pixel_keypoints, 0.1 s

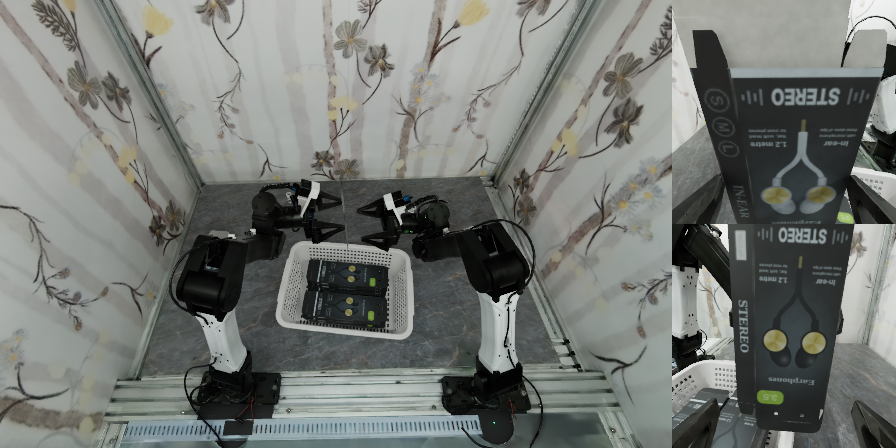R 77 1 857, -99 2 -10, -8 -77 63, 94. L 8 -25 815, 100 -6 -6, 1 75 -66, 89. Camera 883, -2 -61 -79

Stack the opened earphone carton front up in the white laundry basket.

R570498501531525499525474505 L458487495504505499503461489
